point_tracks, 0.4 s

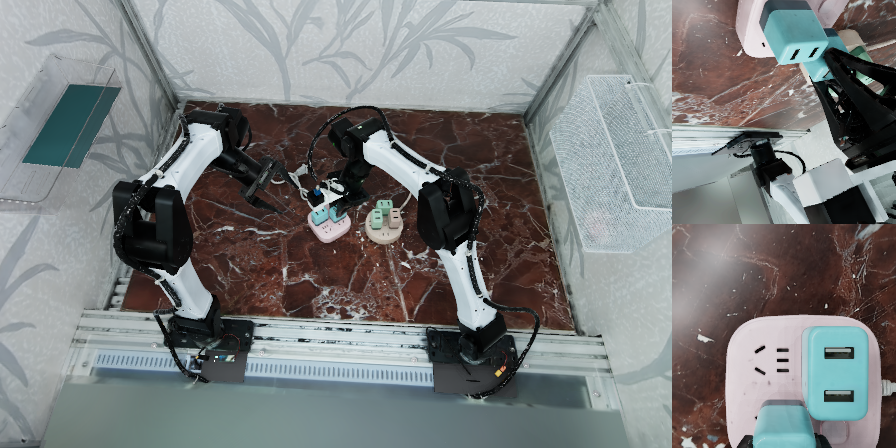R 1 -37 970, -34 65 68, -57 -72 40, 26. L -115 -60 862, 72 50 49, 54 -84 6, 62. Camera 922, 1 -47 -88
0: (354.2, 175.1, 0.888)
1: (341.7, 216.0, 0.961)
2: (331.5, 203.3, 0.979)
10: (241.0, 167.3, 0.804)
11: (295.3, 182.4, 0.865)
12: (275.3, 212.6, 0.860)

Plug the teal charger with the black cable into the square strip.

0: (354.9, 179.9, 0.901)
1: (340.1, 217.1, 0.977)
2: (335.7, 211.7, 0.986)
10: (241.0, 167.3, 0.804)
11: (295.4, 182.2, 0.865)
12: (275.2, 212.8, 0.860)
